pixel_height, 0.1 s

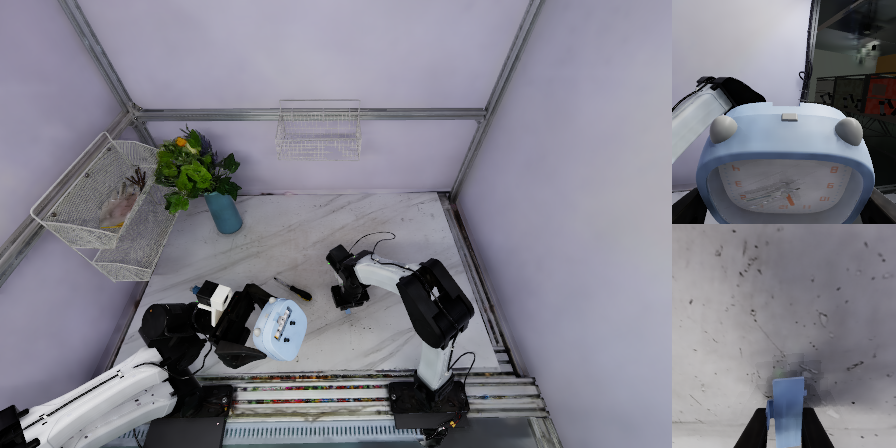R 36 858 371, -12 99 -1, 95 12 29, 19. L -115 514 180, 93 -29 -22, -26 -9 -96, 90. Camera 882, 0 77 63, 100 0 0

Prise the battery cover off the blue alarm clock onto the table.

R348309015495502497497 L270328368500500500480
